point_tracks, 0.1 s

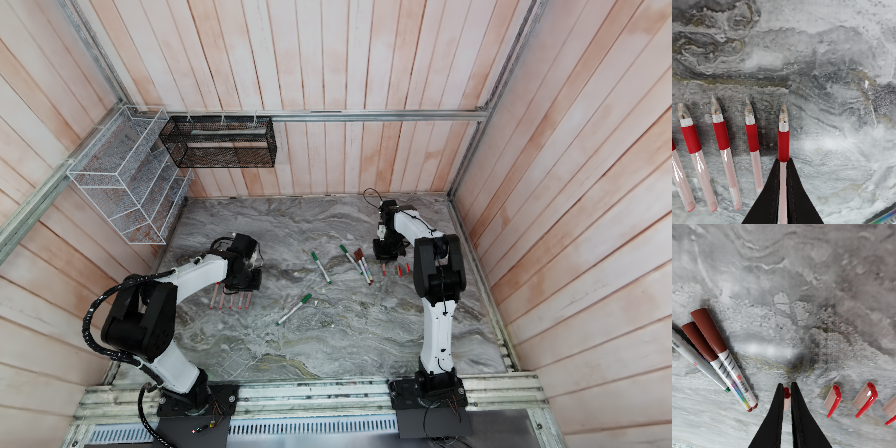R 167 131 1000, -9 65 76, 99 1 12, 9. L -282 205 946, 0 44 90, 100 3 -2, 8. Camera 889, 0 -63 -78
0: (391.9, 240.8, 0.909)
1: (379.6, 261.4, 0.998)
2: (387.6, 261.4, 1.002)
10: (240.1, 275.6, 0.838)
11: (255.2, 285.8, 0.946)
12: (246.9, 285.5, 0.946)

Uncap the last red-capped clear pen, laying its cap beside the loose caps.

0: (393.9, 243.3, 0.921)
1: (386.1, 264.7, 1.009)
2: (391.7, 264.6, 1.009)
10: (241.3, 276.6, 0.848)
11: (254.8, 285.7, 0.957)
12: (248.9, 285.8, 0.956)
